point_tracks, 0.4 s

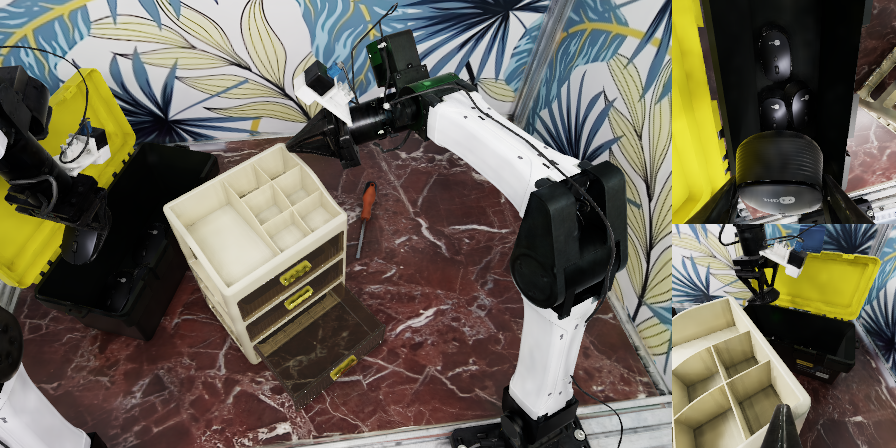R -61 -117 687, -94 27 20, -10 -80 59, 0. L -378 -4 689, 2 49 87, 96 22 -15, 58. Camera 774, 0 -60 -80
0: (372.4, 120.4, 0.663)
1: (295.5, 150.4, 0.681)
2: (294.8, 141.0, 0.693)
10: (35.2, 174.1, 0.584)
11: (106.0, 226.8, 0.683)
12: (59.9, 215.3, 0.695)

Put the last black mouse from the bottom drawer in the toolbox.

0: (372.3, 124.8, 0.668)
1: (297.2, 155.9, 0.692)
2: (296.8, 146.8, 0.704)
10: (72.8, 206.0, 0.668)
11: (115.2, 255.4, 0.760)
12: (95.0, 250.4, 0.766)
